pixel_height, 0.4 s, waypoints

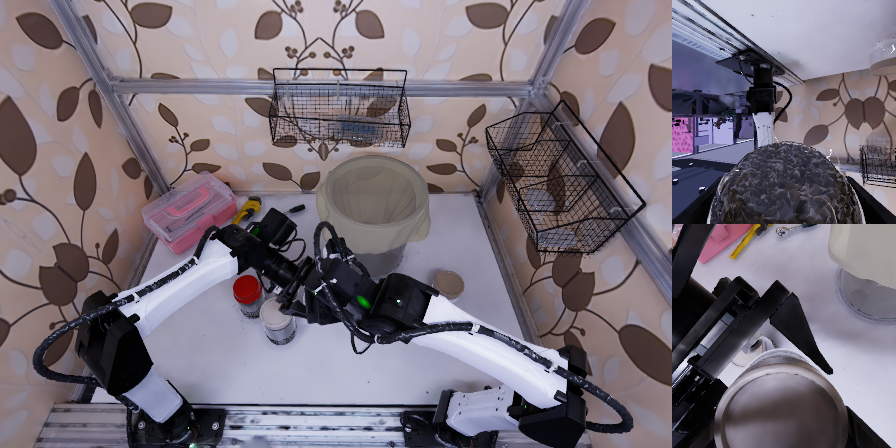R -18 620 321, -36 76 53, 93 24 28, 77. L -25 659 331, 80 48 -36, 44 -5 90, 79. Camera 895, 0 77 64, 100 0 0

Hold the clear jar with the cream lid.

R326297277510472494489 L325301236499500500478
